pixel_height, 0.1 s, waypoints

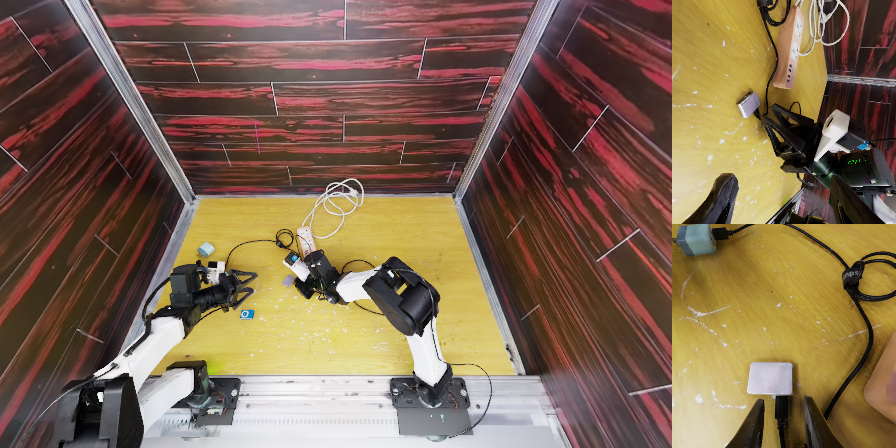R -137 851 457, -65 63 43, 55 0 84, 30. L -259 763 393, 69 45 57, 35 -89 28, 67. Camera 891, -1 78 63, 100 1 0

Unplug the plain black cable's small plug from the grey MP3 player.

R298282019498501497501 L251284128500501501501
